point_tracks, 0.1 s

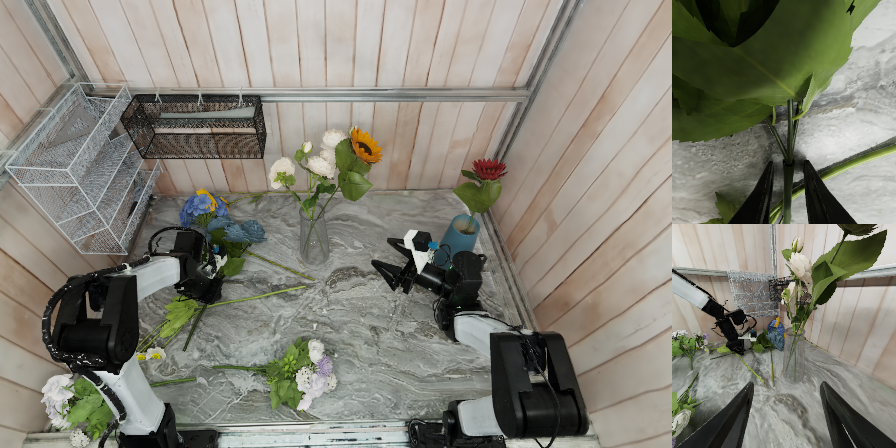R 111 66 818, -83 -43 35, 55 -64 54, 70. L -338 194 985, 8 43 90, 95 24 -20, 29. Camera 901, 0 -63 -77
0: (433.5, 278.3, 0.775)
1: (374.7, 266.9, 0.793)
2: (393.8, 239.9, 0.842)
10: (193.8, 282.3, 0.877)
11: (220.7, 297.3, 0.980)
12: (204.9, 292.4, 0.990)

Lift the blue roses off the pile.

0: (433.5, 278.3, 0.775)
1: (374.8, 266.9, 0.793)
2: (393.9, 239.9, 0.842)
10: (194.9, 281.2, 0.880)
11: (221.5, 295.9, 0.984)
12: (205.7, 291.0, 0.993)
